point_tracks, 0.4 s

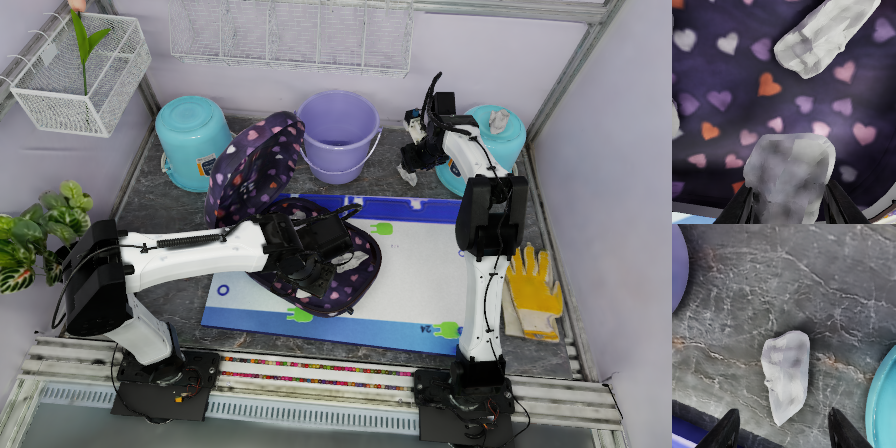R 207 -163 1036, -19 13 97, 93 -29 22, 57. L -44 117 812, 15 33 93, 90 35 -27, 43. Camera 865, 2 -53 -85
0: (433.4, 148.1, 0.920)
1: (401.0, 166.2, 1.028)
2: (426.7, 158.9, 1.045)
10: (301.4, 266.7, 0.701)
11: (328.4, 286.1, 0.804)
12: (301.6, 274.2, 0.821)

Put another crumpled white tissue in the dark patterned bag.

0: (430.5, 150.9, 0.934)
1: (397.8, 168.3, 1.043)
2: (425.6, 160.6, 1.060)
10: (302.8, 268.9, 0.715)
11: (328.5, 287.1, 0.818)
12: (304.0, 276.2, 0.834)
